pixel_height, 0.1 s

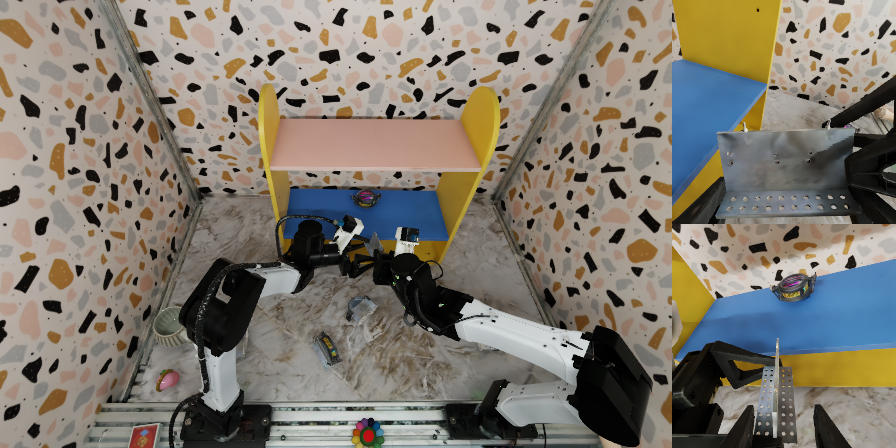R 129 660 451, -23 37 90, 94 31 11, 40. L 101 691 480, 97 13 19, 21 -23 -95, 75. Camera 880, 1 77 64, 100 -1 0

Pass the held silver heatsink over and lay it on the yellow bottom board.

R383250230502500502499 L371251190500500500493
